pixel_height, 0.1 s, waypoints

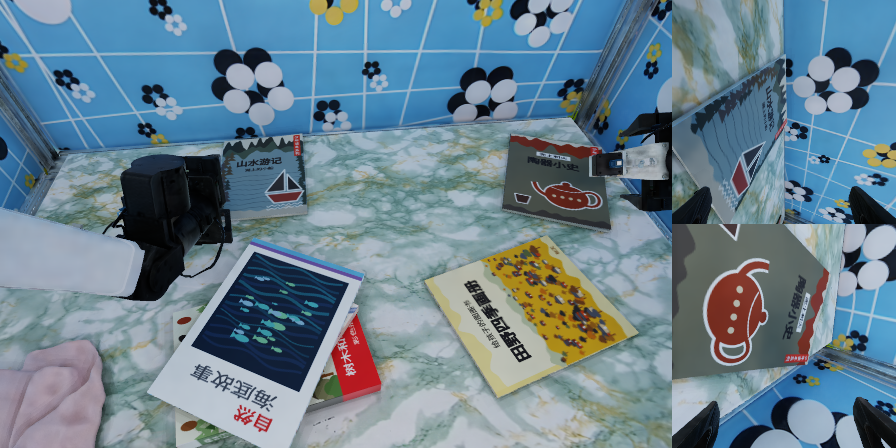R 452 442 492, -10 71 70, -4 -70 71, 93. L -204 451 474, 9 37 92, -1 -93 38, 93. Camera 542, -2 76 65, 100 3 0

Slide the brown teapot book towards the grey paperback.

R633149105503499500501 L215181098503498500501
